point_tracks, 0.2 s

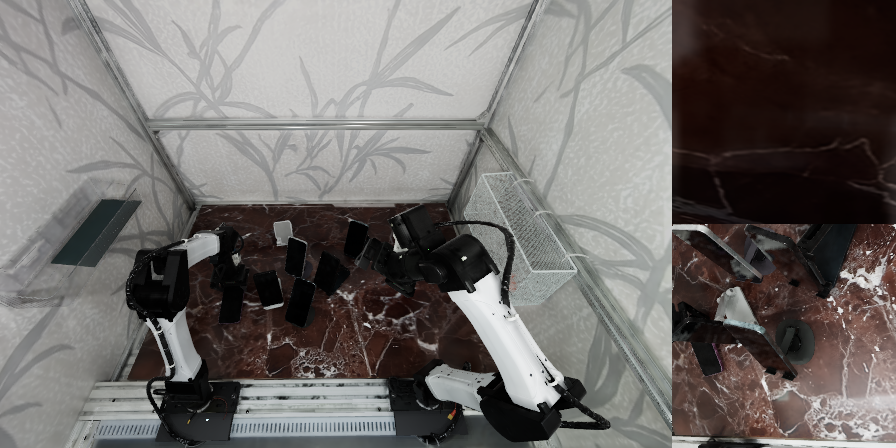R 90 108 637, -42 23 88, 80 55 24, 93. L -354 224 956, 0 73 68, 100 -6 6, 71. Camera 890, 0 -64 -76
0: (408.7, 265.3, 0.532)
1: (355.9, 257.9, 0.623)
2: (393.1, 282.3, 0.651)
10: (225.1, 266.7, 0.874)
11: (248.0, 287.3, 0.958)
12: (221.3, 289.2, 0.953)

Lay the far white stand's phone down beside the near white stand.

0: (408.7, 265.2, 0.532)
1: (355.7, 257.9, 0.623)
2: (393.4, 282.5, 0.651)
10: (224.9, 266.1, 0.873)
11: (246.3, 286.6, 0.958)
12: (223.1, 288.3, 0.953)
